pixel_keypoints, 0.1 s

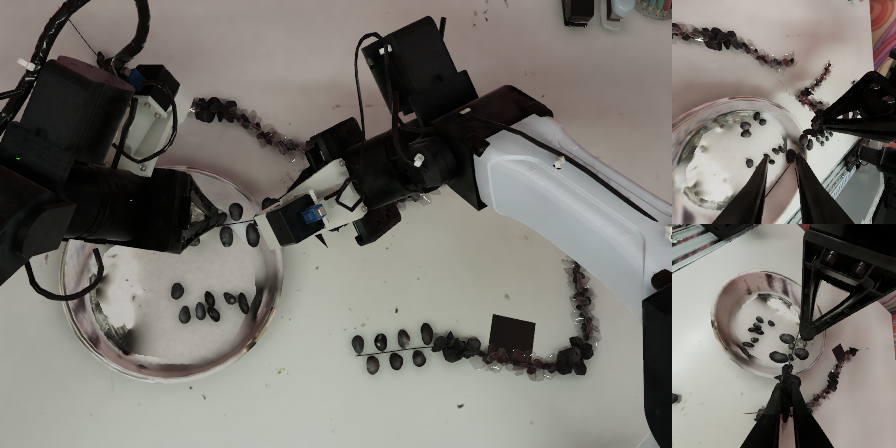R -45 -14 806, -78 30 55, -43 -90 -11, 10. L -126 -9 786, 50 7 86, 86 10 -51, 27. Camera 853, 7 -35 -94

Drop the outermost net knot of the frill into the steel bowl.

R557411500456492499446463501 L270458503392482498348473503
